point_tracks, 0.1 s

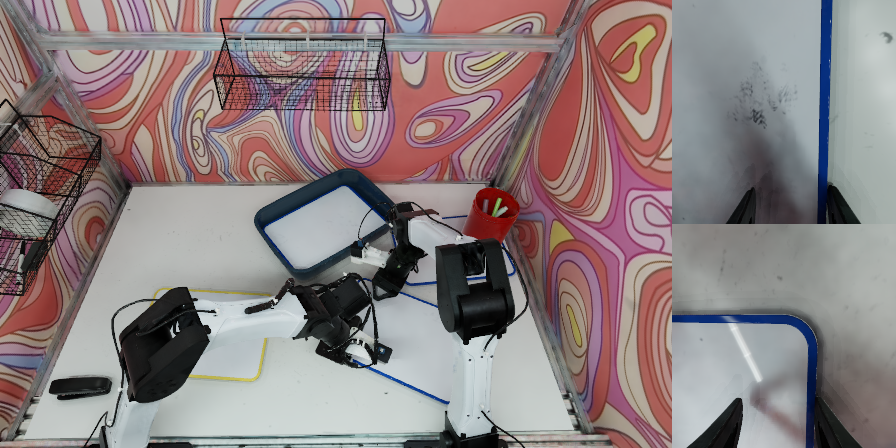R 112 160 964, -32 67 67, 43 -53 73, 51. L 34 277 869, 36 54 76, -42 83 -38, 48. Camera 868, 0 -63 -77
0: (402.5, 259.6, 0.883)
1: (376.2, 298.8, 0.938)
2: (386.2, 279.8, 0.990)
10: (331.3, 330.9, 0.778)
11: (345.3, 363.2, 0.856)
12: (357.5, 334.4, 0.882)

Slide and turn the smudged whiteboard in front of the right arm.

0: (396.7, 271.7, 0.881)
1: (376.8, 319.3, 0.910)
2: (379.8, 300.0, 0.972)
10: (345.3, 340.3, 0.760)
11: (368.1, 364.6, 0.844)
12: (371.0, 332.7, 0.869)
